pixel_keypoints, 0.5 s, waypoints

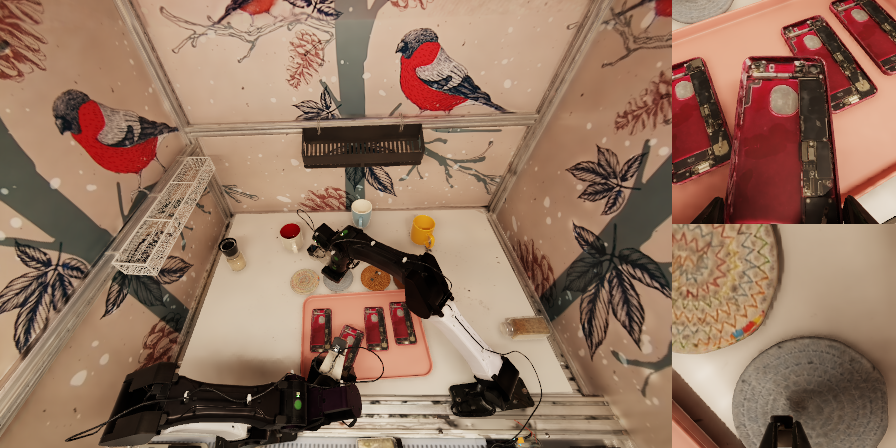R -6 184 950, -14 58 81, 55 -63 55, 9. L 8 376 717, 32 -2 95, 91 28 -30, 66. Camera 863, -4 -67 -74

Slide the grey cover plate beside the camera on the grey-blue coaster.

R503556508497584510501578504 L486753500511717509495706492
